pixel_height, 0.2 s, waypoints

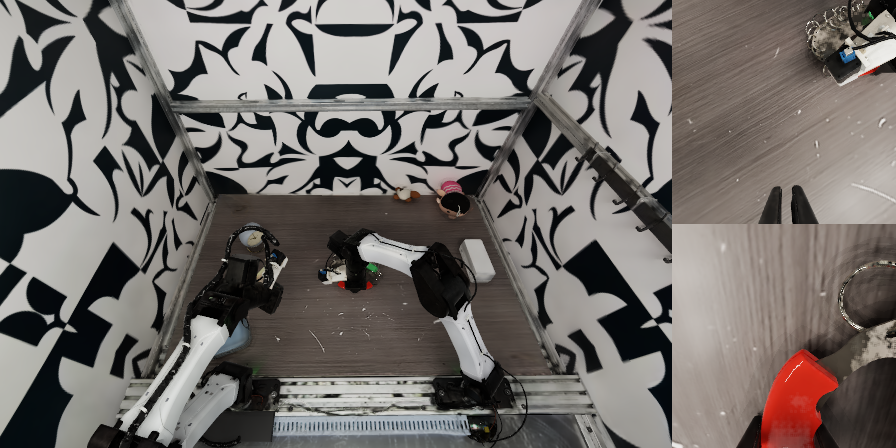R 66 872 431, 2 100 -1, 0 1 100, 29. L -158 727 352, 32 78 54, 87 -1 -49, 5. Camera 885, 0 78 62, 100 -1 0

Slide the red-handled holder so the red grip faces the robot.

R353286017501497501497 L277289158500500501499
